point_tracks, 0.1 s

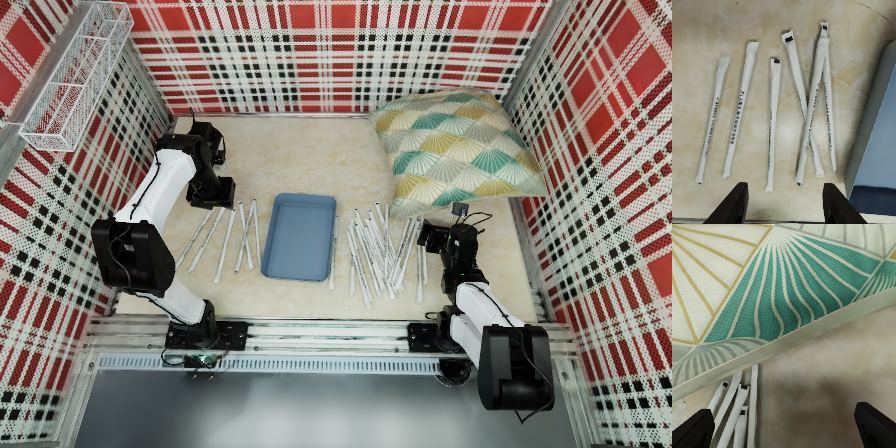R 290 5 986, 6 -54 84, 99 14 2, 87. L -297 -48 932, 1 41 91, 100 1 -1, 47. Camera 944, -1 -48 -88
0: (451.7, 252.6, 0.885)
1: (423.1, 223.0, 0.984)
2: (461.7, 228.5, 0.987)
10: (205.2, 181.2, 0.823)
11: (233.7, 205.7, 0.932)
12: (207.8, 205.4, 0.933)

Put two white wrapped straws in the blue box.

10: (203.8, 184.5, 0.832)
11: (239.1, 209.1, 0.940)
12: (199.8, 208.0, 0.942)
